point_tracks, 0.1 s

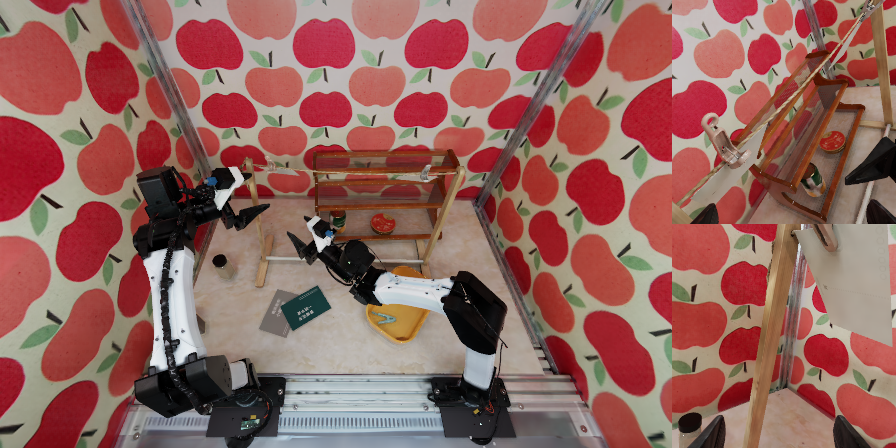R -98 9 732, -76 -62 22, 65 -65 40, 62. L -186 -74 624, 78 -38 50, 52 83 -18, 79. Camera 882, 1 -64 -77
0: (333.3, 256.3, 0.705)
1: (288.6, 237.7, 0.715)
2: (310.0, 217.7, 0.748)
10: (200.8, 210.4, 0.565)
11: (265.1, 209.3, 0.615)
12: (244.5, 174.0, 0.633)

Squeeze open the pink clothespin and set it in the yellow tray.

0: (333.2, 256.4, 0.706)
1: (288.3, 238.1, 0.717)
2: (310.0, 217.9, 0.750)
10: (198.1, 204.9, 0.559)
11: (263.6, 204.5, 0.604)
12: (243.4, 168.1, 0.623)
